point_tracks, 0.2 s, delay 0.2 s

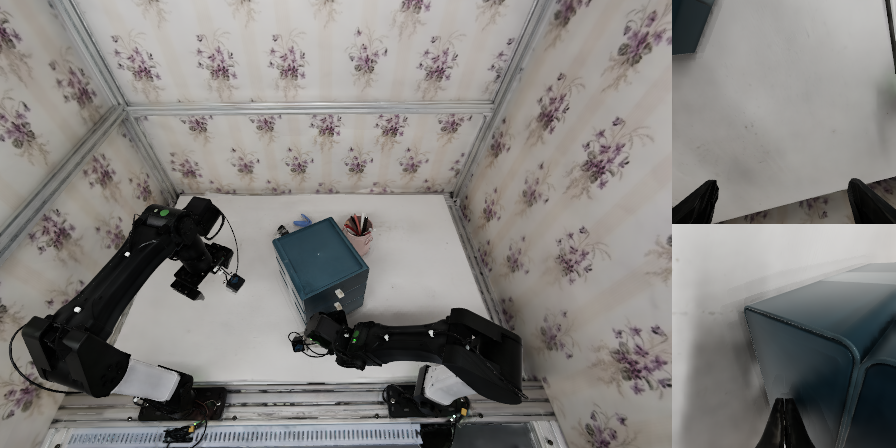R -18 277 841, -24 -1 97, -23 -97 -7, 0. L -310 142 749, 1 61 80, -44 72 -54, 88. Camera 866, 0 -65 -76
0: (340.4, 338.1, 0.724)
1: (330.3, 325.4, 0.841)
2: (328.7, 318.7, 0.840)
10: (194.4, 255.7, 0.654)
11: (198.0, 298.8, 0.720)
12: (226.5, 263.7, 0.778)

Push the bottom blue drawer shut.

0: (346.1, 345.4, 0.704)
1: (335.0, 331.0, 0.821)
2: (333.4, 324.1, 0.820)
10: (194.4, 255.8, 0.653)
11: (198.0, 298.8, 0.720)
12: (226.5, 263.7, 0.778)
